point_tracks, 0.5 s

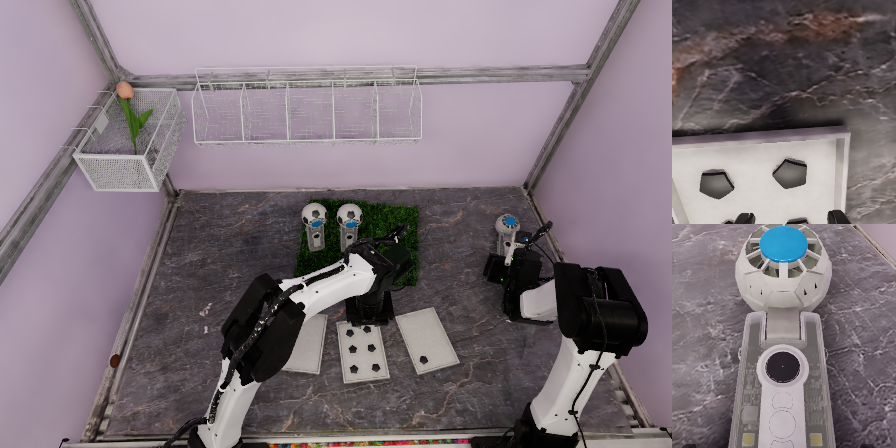R 462 97 1029, 25 -35 90, 96 21 -18, 73. L 74 231 888, 3 64 77, 100 -6 1, 33. Camera 878, -1 -64 -77
0: (513.8, 281.2, 0.921)
1: (488.3, 255.7, 1.038)
2: (523.9, 263.6, 1.021)
10: (369.6, 297.7, 0.796)
11: (378.8, 321.9, 0.889)
12: (356.4, 323.3, 0.888)

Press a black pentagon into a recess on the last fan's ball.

0: (513.6, 279.8, 0.928)
1: (488.3, 253.5, 1.044)
2: (524.0, 261.2, 1.027)
10: (369.8, 301.1, 0.814)
11: (378.7, 324.1, 0.908)
12: (357.2, 325.1, 0.908)
